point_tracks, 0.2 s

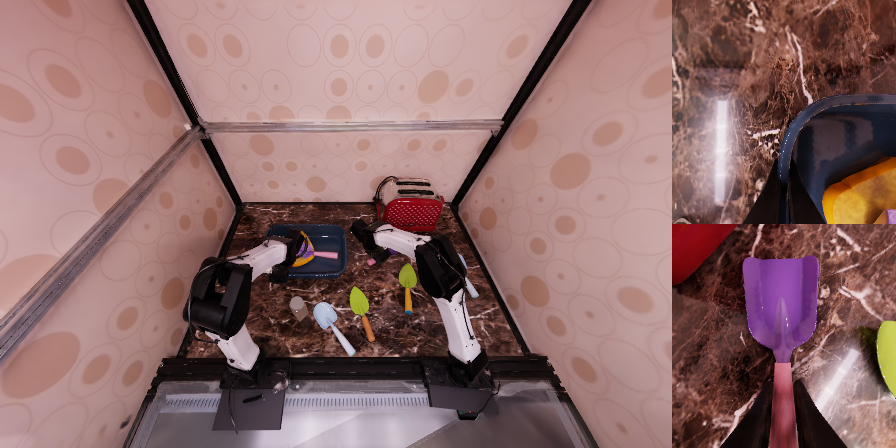R 195 135 896, 39 36 85, 57 63 -53, 20. L -236 197 800, -44 49 76, -1 -84 54, 4. Camera 798, 0 -64 -77
0: (374.6, 247.9, 0.795)
1: (378.0, 252.0, 0.907)
2: (384.4, 258.6, 0.886)
10: (282.2, 264.6, 0.710)
11: (275.2, 272.2, 0.807)
12: (274.3, 278.2, 0.794)

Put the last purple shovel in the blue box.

0: (375.6, 245.4, 0.765)
1: (380.4, 251.8, 0.872)
2: (383.7, 255.2, 0.861)
10: (282.2, 264.5, 0.710)
11: (275.1, 272.7, 0.806)
12: (274.3, 277.7, 0.795)
